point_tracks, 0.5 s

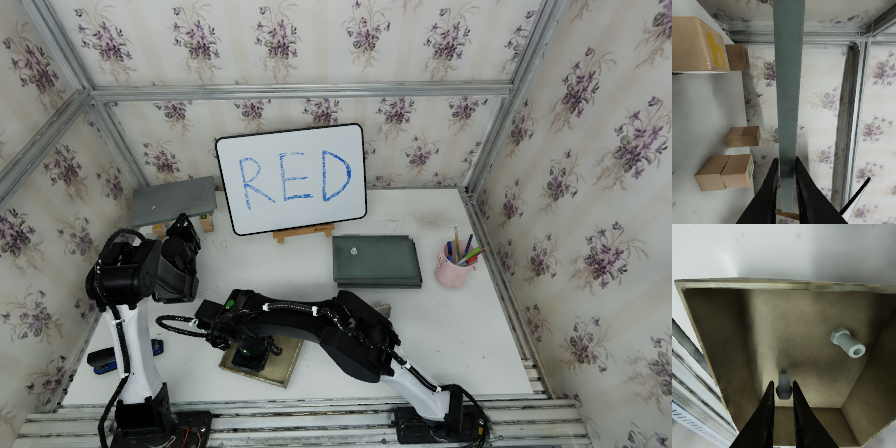R -180 323 815, 1 66 75, 24 -73 64, 15. L -449 -16 1006, -27 -76 58, 2 -61 -79, 14. Camera 863, 0 -65 -76
0: (251.0, 338.9, 0.725)
1: (258.0, 366.6, 0.804)
2: (263.6, 352.1, 0.826)
10: (184.4, 251.5, 0.936)
11: (182.1, 214.8, 0.993)
12: (185.8, 222.0, 1.019)

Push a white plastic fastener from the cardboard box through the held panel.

0: (248.1, 334.0, 0.704)
1: (258.5, 359.6, 0.788)
2: (258.3, 351.1, 0.801)
10: (184.4, 251.5, 0.936)
11: (182.8, 216.3, 0.998)
12: (185.0, 220.6, 1.014)
